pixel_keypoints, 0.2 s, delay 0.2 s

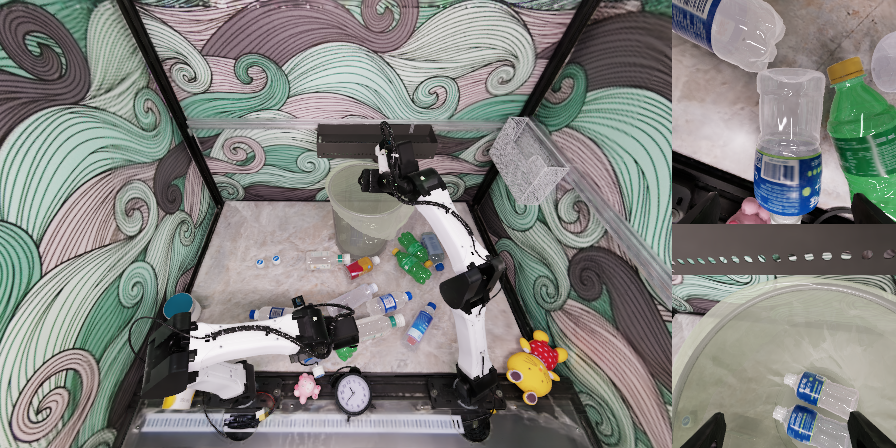R 111 -135 852, -35 -17 92, 94 -3 35, 75. L -72 322 750, -13 38 92, 93 -28 24, 79. Camera 890, 0 -65 -76

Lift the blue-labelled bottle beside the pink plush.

R555437503520435501550436504 L477683483493668488456690486
